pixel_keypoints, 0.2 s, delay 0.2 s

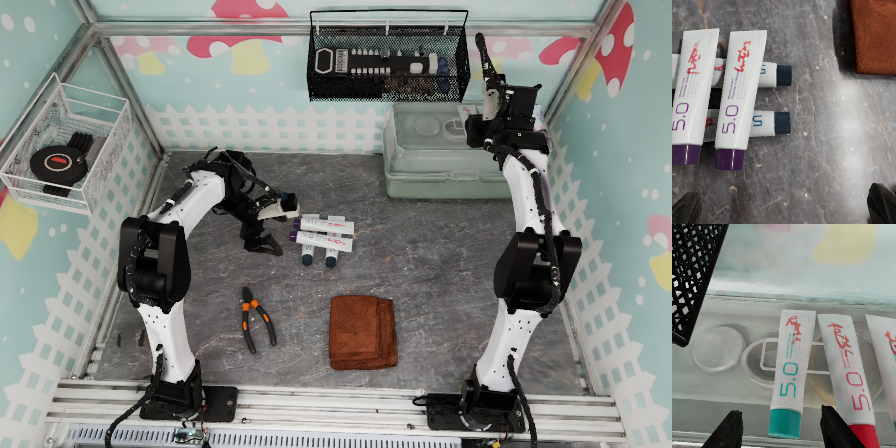R 339 -237 979, -5 -40 91, 100 -7 2, 48. L -137 26 1002, 60 51 62, -3 78 -62, 93. Camera 970, 0 -56 -83

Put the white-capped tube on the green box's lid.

R662367503629352503654349502 L408476500441547498447487502
